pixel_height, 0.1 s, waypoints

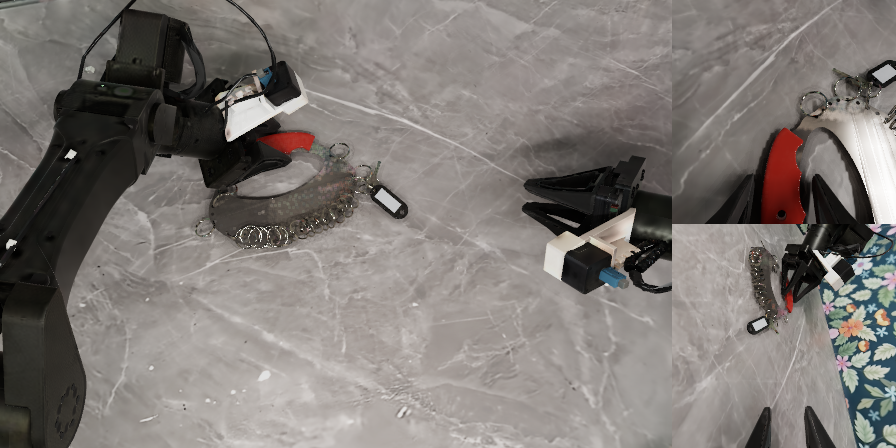R 200 656 238, -85 38 37, -5 -75 66, 22. L -73 736 334, 68 71 18, 30 -4 -95, 44. Camera 754, 0 95 31, 100 0 0

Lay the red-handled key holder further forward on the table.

R538198098500499500501 L261137058501500500502
